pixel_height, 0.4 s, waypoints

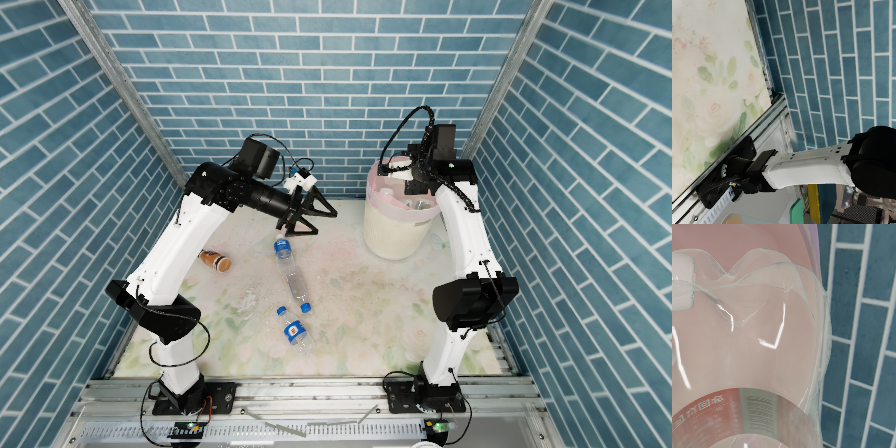R 229 449 588, -1 58 82, -1 -82 58, 93. L -28 421 354, 87 48 -6, 47 -87 -18, 94. Camera 797, 1 77 64, 100 -1 0

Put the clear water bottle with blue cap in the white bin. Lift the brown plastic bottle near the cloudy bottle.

R411169349500500500502 L322222376500500500501
